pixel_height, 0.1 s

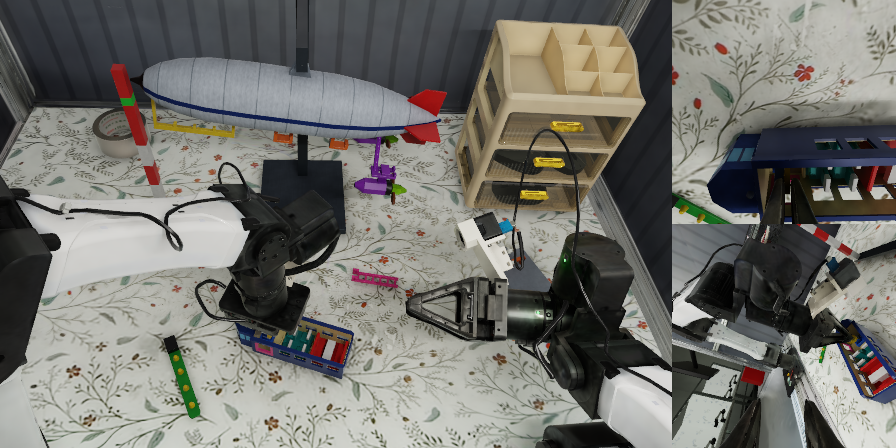R 121 509 294, -99 7 12, 11 90 41, 28. L -60 648 336, 2 100 7, 95 0 -33, 4. Camera 696, 4 78 63, 100 -5 0

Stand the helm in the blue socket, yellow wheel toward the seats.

R418306188500500500499 L269330038500500500496
